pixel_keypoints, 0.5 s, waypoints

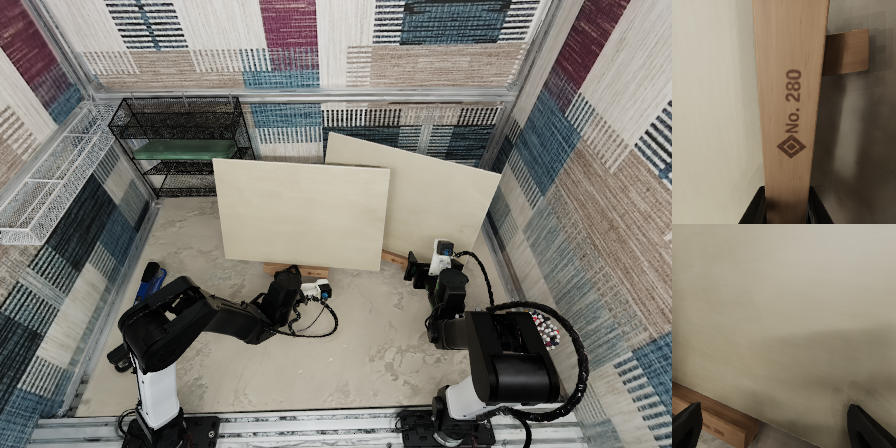R 251 90 906, 1 -61 80, 100 6 3, 93. L -119 138 954, 10 -44 89, -4 90 44, 23. Camera 879, -1 -63 -78

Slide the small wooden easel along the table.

R602600500 L447607507458573501458564511
